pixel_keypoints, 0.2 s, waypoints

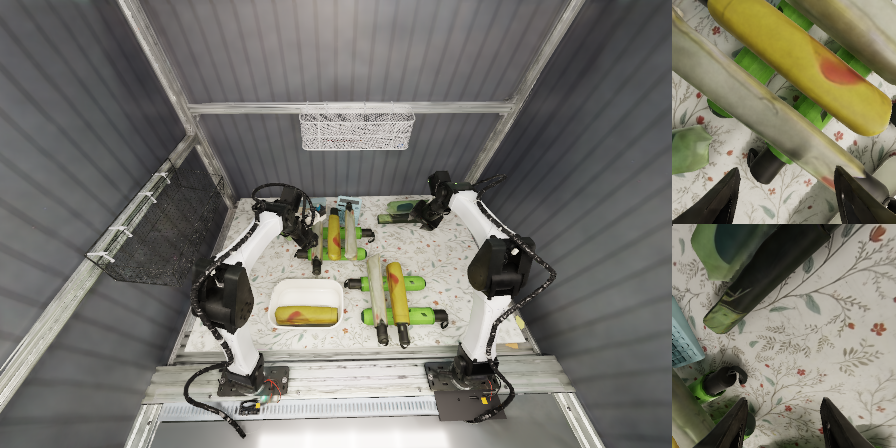R 316 -6 853, -17 36 92, 76 64 -11, 50. L -97 53 802, 34 35 88, 65 59 -48, 63. Camera 795, -1 -63 -77

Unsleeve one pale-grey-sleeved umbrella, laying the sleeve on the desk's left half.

R594481479567494477586509480 L465492538485517546467497536
